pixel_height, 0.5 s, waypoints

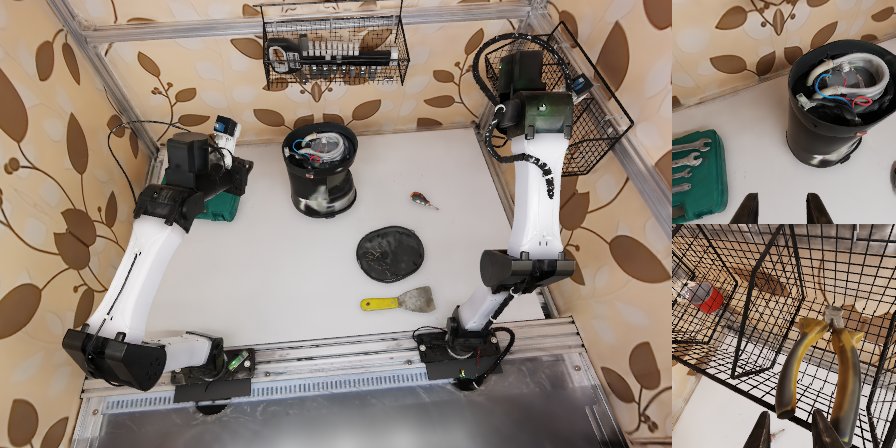R 386 547 548, 58 64 50, 47 24 -85, 24. L -218 619 528, 29 54 79, 94 0 -34, 27. Camera 956, -2 86 52, 100 2 0

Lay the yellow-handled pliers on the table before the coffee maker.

R530129394496499506501 L243164337500500500499
